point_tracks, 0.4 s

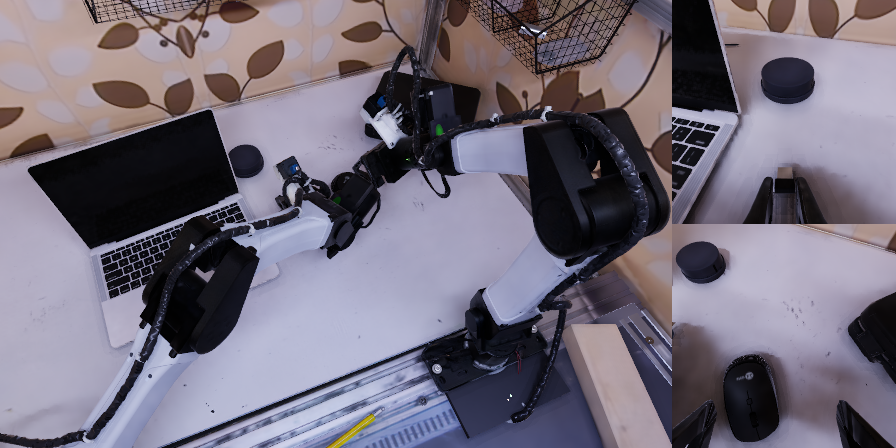R 74 -131 834, -54 -7 84, 71 -58 40, 83. L -103 -48 859, -60 -35 72, 77 -52 38, 13. Camera 715, 0 -56 -83
0: (417.1, 152.4, 0.733)
1: (355.7, 170.6, 0.813)
2: (391.6, 143.3, 0.855)
10: (318.7, 220.7, 0.772)
11: (291.2, 195.8, 0.865)
12: (277.9, 204.0, 0.852)

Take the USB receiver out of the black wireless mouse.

0: (422.7, 155.8, 0.727)
1: (355.2, 155.6, 0.795)
2: (394.6, 129.5, 0.834)
10: (316.5, 224.2, 0.787)
11: (288.6, 200.4, 0.879)
12: (277.1, 207.9, 0.868)
